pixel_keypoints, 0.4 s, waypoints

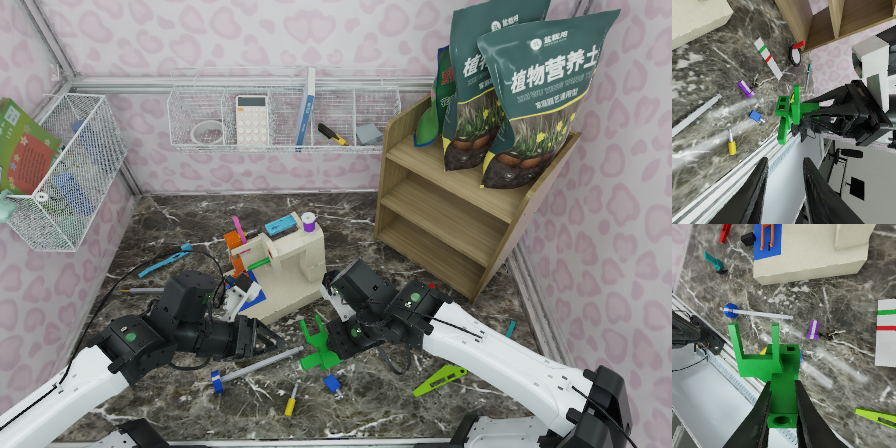R 0 223 725, -46 45 77, 80 -16 58, 22. L -115 218 694, 81 28 52, 59 -36 -72, 34. Camera 879, -1 -64 -77

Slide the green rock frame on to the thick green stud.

R531645466486666472495661458 L376671483449681478433688485
